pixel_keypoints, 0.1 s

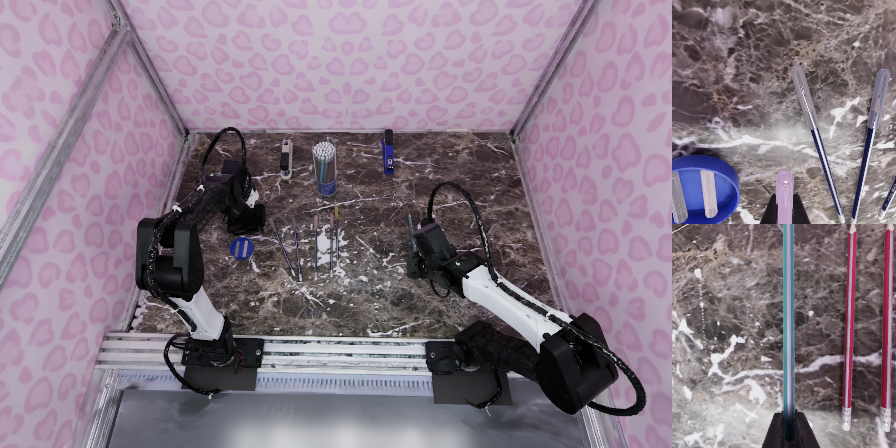R 218 102 969, -10 2 99, 99 3 10, 6. L -216 22 1029, 25 44 86, 96 -19 -19, 8. Camera 963, -2 -49 -87

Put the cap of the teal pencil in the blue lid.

R610559511591554511598553510 L394491489412524492405524489
